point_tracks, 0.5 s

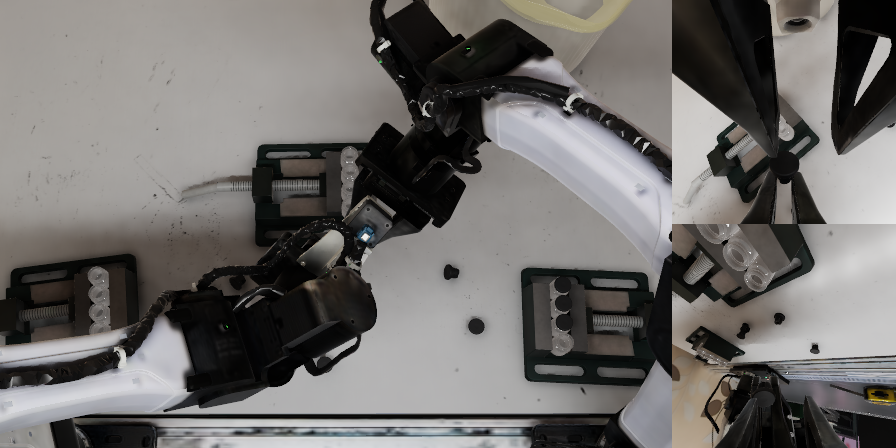R 35 -3 781, -46 55 70, 79 61 5, 32. L -2 19 794, 31 -50 81, 76 64 10, 10. Camera 878, -1 -33 -94
0: (434.4, 148.9, 0.697)
1: (349.5, 205.9, 0.780)
2: (389.9, 236.8, 0.782)
10: (293.0, 310.9, 0.697)
11: (345.4, 251.8, 0.796)
12: (323.3, 233.4, 0.793)

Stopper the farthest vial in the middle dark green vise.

0: (418.9, 145.2, 0.701)
1: (331.1, 200.5, 0.779)
2: (371.8, 232.8, 0.784)
10: (290.9, 307.7, 0.697)
11: (341.1, 243.4, 0.793)
12: (326.1, 231.5, 0.791)
